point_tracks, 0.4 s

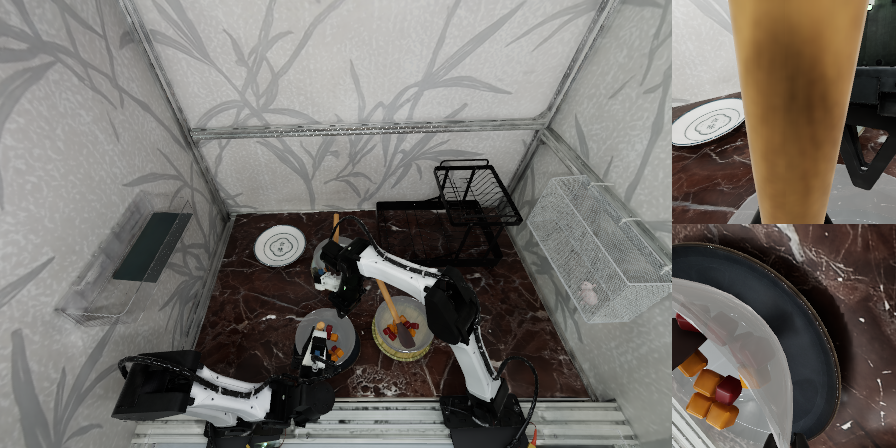R 17 262 855, -19 82 54, 60 -34 73, 6. L -48 283 763, 11 -70 70, 98 19 4, 17. Camera 904, -4 -66 -75
0: (350.7, 284.4, 0.791)
1: (339.3, 316.2, 0.846)
2: (344.5, 311.1, 0.865)
10: (309.9, 382.4, 0.678)
11: (324.6, 333.7, 0.763)
12: (310.8, 331.3, 0.762)

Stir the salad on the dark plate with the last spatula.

0: (350.7, 284.3, 0.791)
1: (339.8, 315.7, 0.848)
2: (344.1, 311.5, 0.863)
10: (320.5, 381.6, 0.677)
11: (330.4, 331.7, 0.759)
12: (322.9, 331.6, 0.763)
